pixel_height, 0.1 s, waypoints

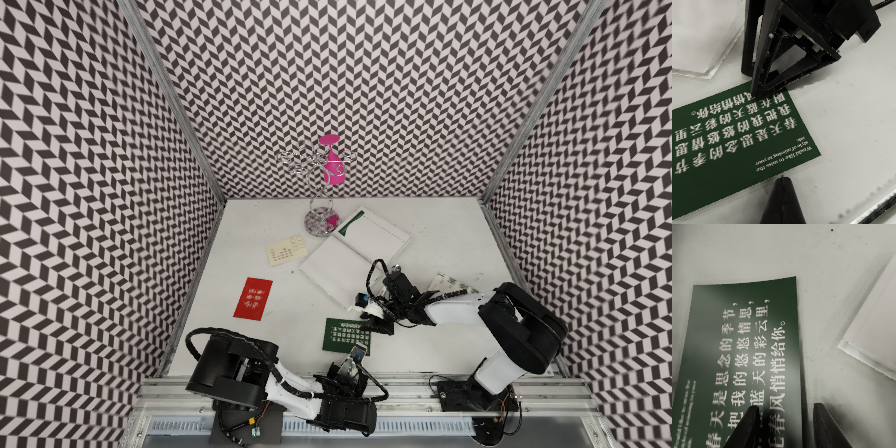R 75 861 300, -72 69 -3, 11 16 98, 33. L 44 855 191, 38 54 75, 88 4 -48, 0. Camera 881, -1 78 63, 100 1 0

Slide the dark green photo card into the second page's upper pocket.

R362325004503500502499 L357362009500500495500
